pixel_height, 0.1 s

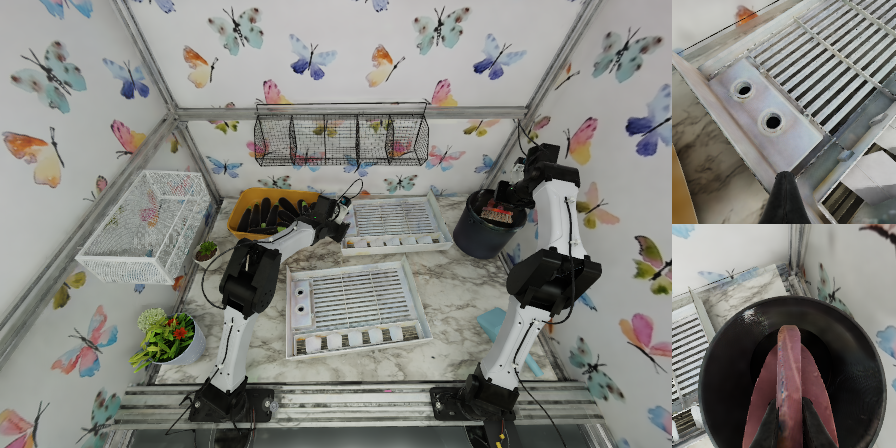R 530 577 566, 19 84 51, 94 0 -34, 17. L 21 730 581, 44 71 56, 79 0 -61, 0. Camera 802, 0 77 63, 100 0 0

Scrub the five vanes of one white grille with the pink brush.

R513189296516499494483 L342230065497500501500
